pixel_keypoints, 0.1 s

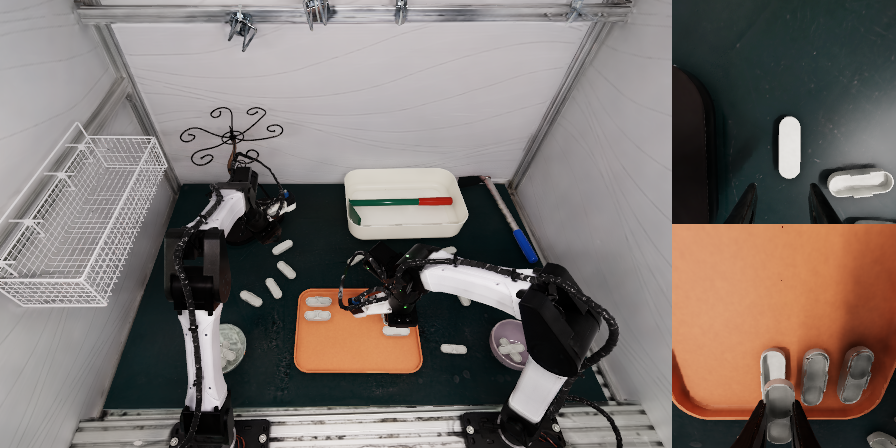R 141 229 856, -4 62 78, -2 -78 62, 18. L -177 29 1009, 30 39 87, 62 61 -49, 37. Camera 865, 1 -65 -76

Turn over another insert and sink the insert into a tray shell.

R567613515561657512559640508 L419501524445537518433517522
